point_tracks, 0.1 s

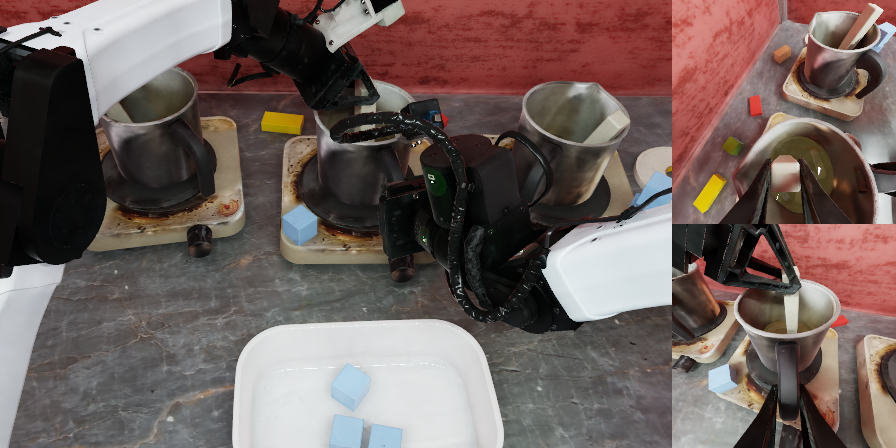R 69 -37 677, -30 -37 88, 95 -23 23, 17. L 33 -159 717, 68 21 70, 37 73 -58, 23. Camera 599, 2 -67 -74
0: (448.8, 231.4, 0.572)
1: (382.5, 194.2, 0.673)
2: (413.6, 186.9, 0.682)
10: (288.6, 45.3, 0.633)
11: (371.4, 99.0, 0.705)
12: (357.0, 77.0, 0.729)

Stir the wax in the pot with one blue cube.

0: (448.7, 231.5, 0.572)
1: (389.9, 192.5, 0.675)
2: (406.5, 188.6, 0.680)
10: (268.3, 56.5, 0.615)
11: (349.7, 106.3, 0.695)
12: (342.8, 96.0, 0.707)
